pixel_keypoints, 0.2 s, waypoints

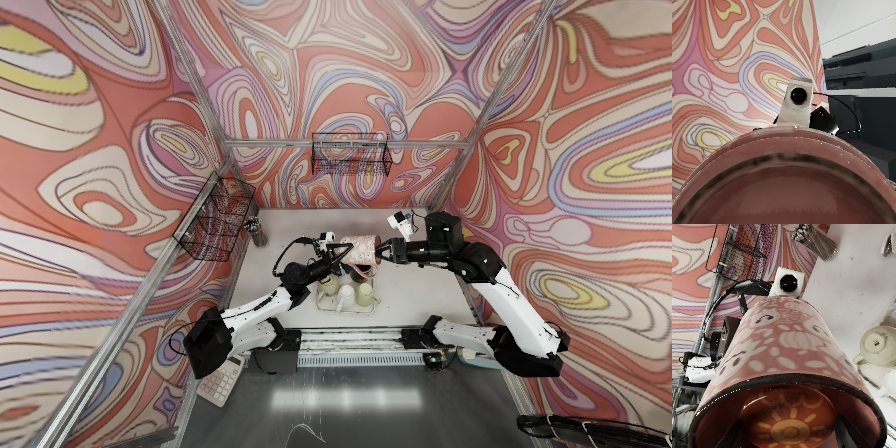R 120 85 557, -88 10 46, 47 23 85, 53. L 56 87 587, 86 -48 -16, -40 -46 -79, 87. Camera 903, 1 -63 -77

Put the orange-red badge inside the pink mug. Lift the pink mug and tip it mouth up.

R583540498537539531540540467 L485567500514536530521547474
